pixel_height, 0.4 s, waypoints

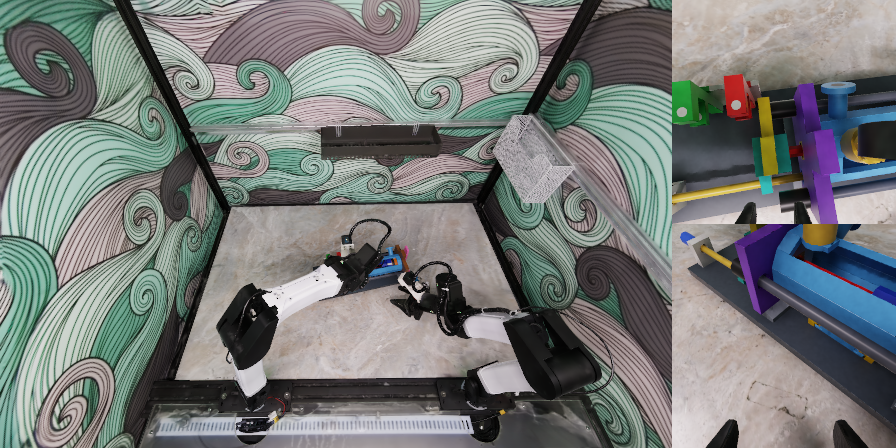R 185 844 391, -73 49 46, 56 6 83, 53. L 27 774 445, 0 79 61, 100 -6 8, 22. Camera 905, -2 77 64, 100 2 0

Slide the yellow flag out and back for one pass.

R397297064514484510501 L348270128501489506499
